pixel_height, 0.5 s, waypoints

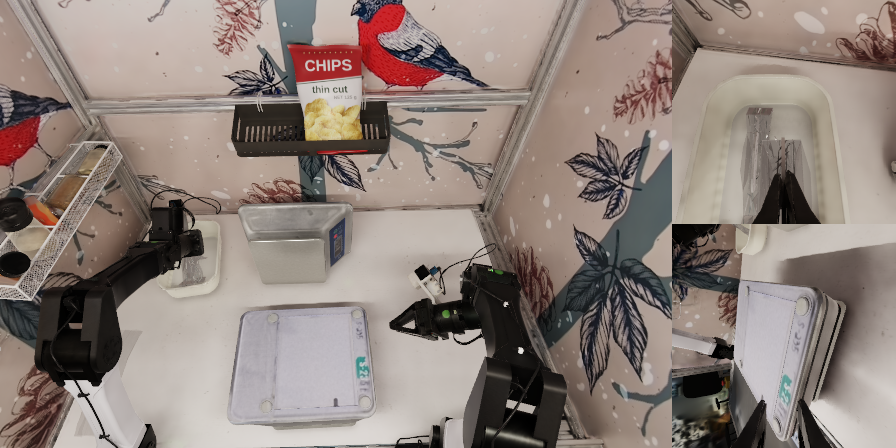R 124 710 349, -84 53 10, 54 82 20, 20. L -412 773 636, -13 69 71, 98 1 17, 2. Camera 900, -1 74 67, 100 1 0

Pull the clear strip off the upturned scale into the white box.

R398327190499501501499 L195248088502501500498
